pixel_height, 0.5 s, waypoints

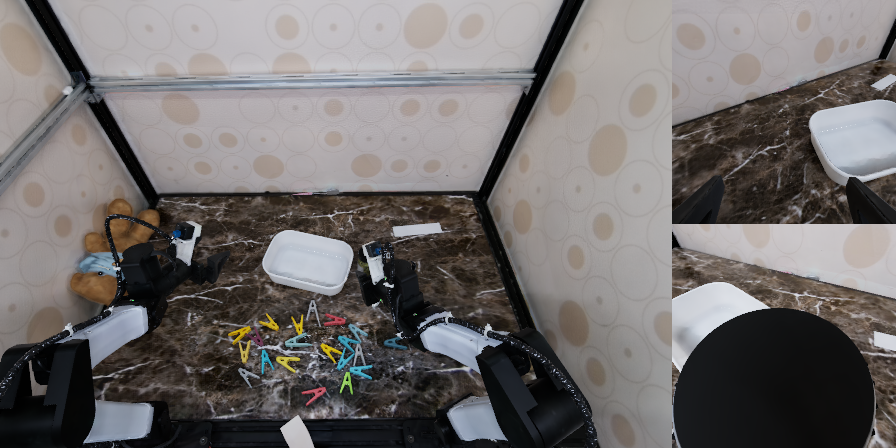R 75 752 476, -37 46 81, 91 -1 42, 45. L -313 699 512, 46 28 84, 87 5 -49, 86. Camera 883, 0 77 64, 100 0 0

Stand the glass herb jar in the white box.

R333250168508439507455 L242241191491551505495
